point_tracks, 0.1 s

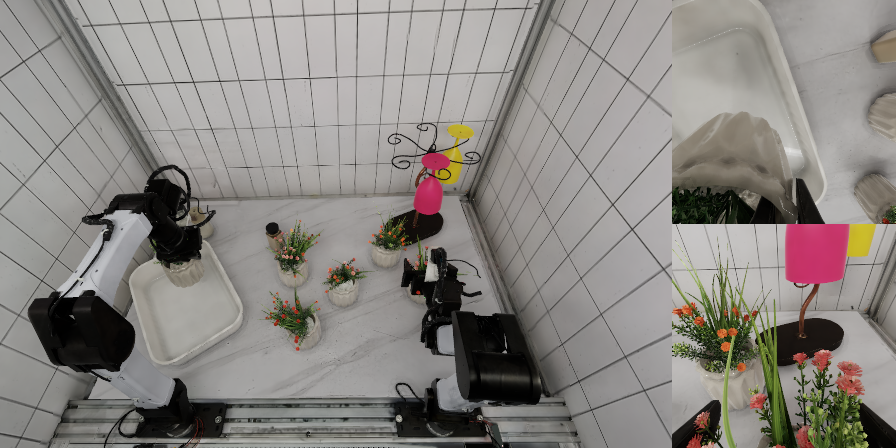R 246 108 880, -4 -62 78, 100 -2 3, 93. L -372 86 828, 9 49 86, 96 -29 7, 11. Camera 862, -4 -65 -76
0: (436.1, 297.0, 0.786)
1: (403.8, 263.0, 0.878)
2: (443.7, 262.1, 0.882)
10: (170.2, 235.8, 0.724)
11: (200.9, 255.1, 0.829)
12: (189.1, 258.6, 0.827)

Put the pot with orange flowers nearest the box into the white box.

10: (143.2, 232.2, 0.739)
11: (175.8, 252.6, 0.842)
12: (168.5, 254.3, 0.842)
